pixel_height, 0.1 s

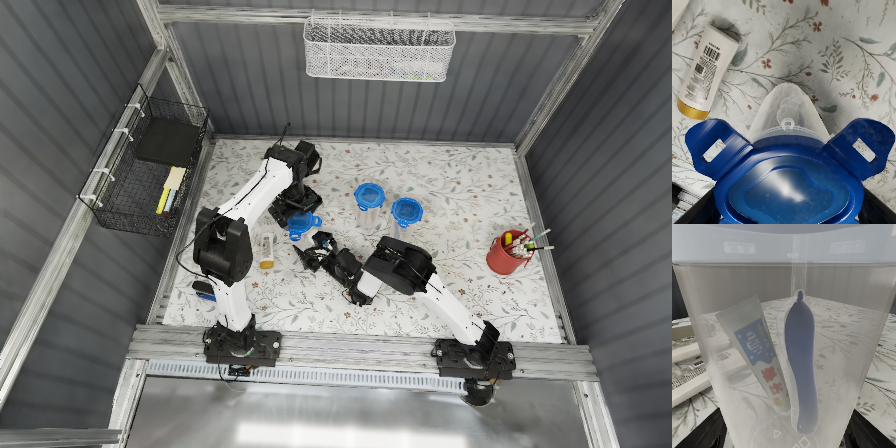R -103 959 504, -71 2 70, 70 -1 71, 71. L -114 846 513, 0 100 -1, 78 0 62, 86. Camera 1001, -1 86 50, 100 1 0

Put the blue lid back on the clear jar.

R305240042500500500459 L298219152500501500459
